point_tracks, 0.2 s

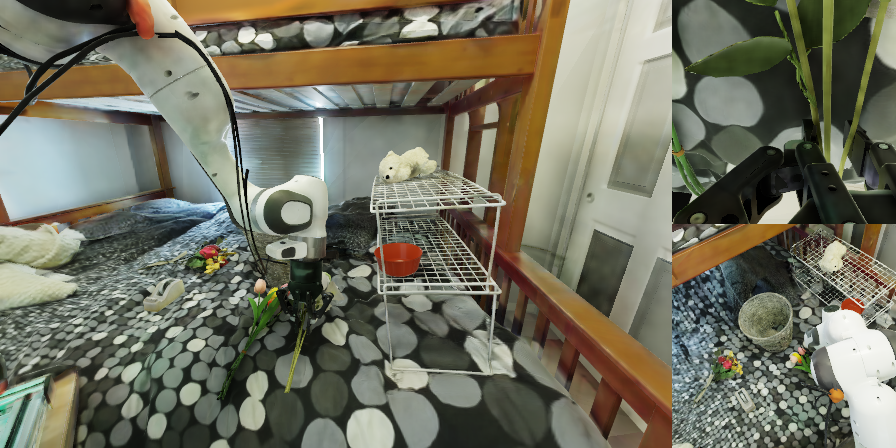R -76 241 626, -5 100 8, 98 7 -20, 25. Camera 476, -1 -95 -30
0: (305.7, 276.9, 0.617)
1: (294.3, 325.9, 0.631)
2: (312.7, 328.7, 0.622)

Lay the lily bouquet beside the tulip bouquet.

0: (310.4, 281.6, 0.634)
1: (304.9, 330.2, 0.645)
2: (312.9, 331.3, 0.640)
